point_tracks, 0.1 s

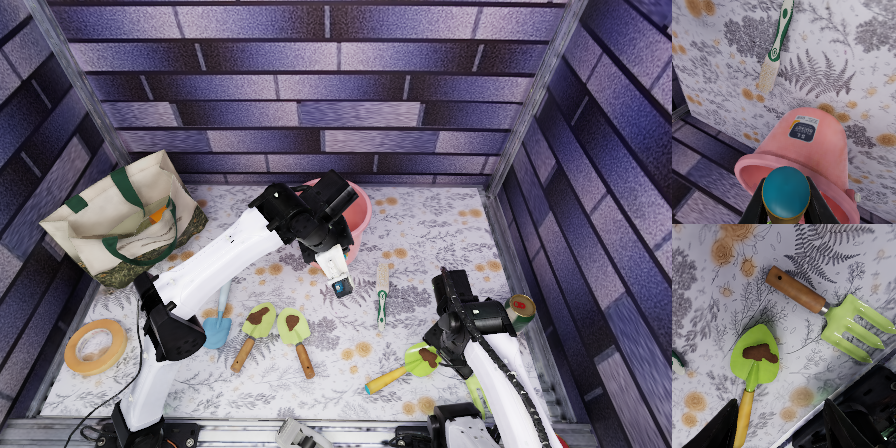R 235 263 764, 16 48 86, 66 60 -46, 60. L 5 56 793, 33 32 89, -89 41 18, 24. Camera 881, 0 -64 -77
0: (458.4, 339.9, 0.661)
1: (435.8, 338.2, 0.782)
2: (466.9, 367.6, 0.746)
10: (317.5, 233.8, 0.686)
11: (329.1, 254.5, 0.797)
12: (347.8, 246.1, 0.789)

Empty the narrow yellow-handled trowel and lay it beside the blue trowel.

0: (458.3, 339.9, 0.661)
1: (435.8, 338.2, 0.782)
2: (466.8, 367.6, 0.746)
10: (314.1, 218.5, 0.701)
11: (343.8, 239.5, 0.797)
12: (351.0, 234.1, 0.792)
